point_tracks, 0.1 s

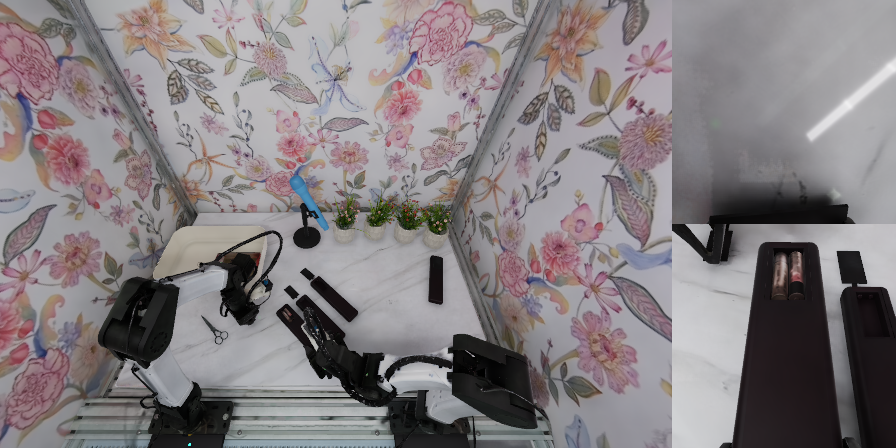R -64 336 766, -59 -6 81, 71 -52 48, 47. L -295 303 886, 2 71 70, 70 49 -52, 53. Camera 870, 0 -68 -73
0: (338.4, 362.4, 0.669)
1: (304.3, 351.2, 0.750)
2: (321.9, 334.0, 0.782)
10: (235.8, 297.2, 0.801)
11: (252.1, 323.8, 0.867)
12: (240.3, 309.0, 0.904)

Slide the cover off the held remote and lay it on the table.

0: (338.4, 362.4, 0.669)
1: (310.5, 345.1, 0.761)
2: (316.1, 339.7, 0.771)
10: (235.8, 297.2, 0.801)
11: (253.3, 325.1, 0.863)
12: (239.4, 307.7, 0.908)
